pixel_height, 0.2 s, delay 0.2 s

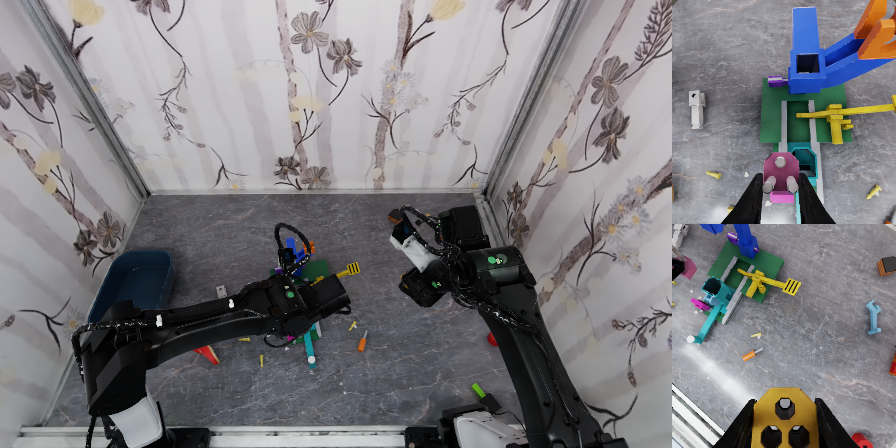R 149 642 381, -34 85 40, 76 0 64, 39. L -106 746 405, -18 74 65, 97 5 22, 23. Camera 903, 0 77 64, 100 0 0

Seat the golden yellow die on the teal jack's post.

R410269239514482512461 L300298133508499496477
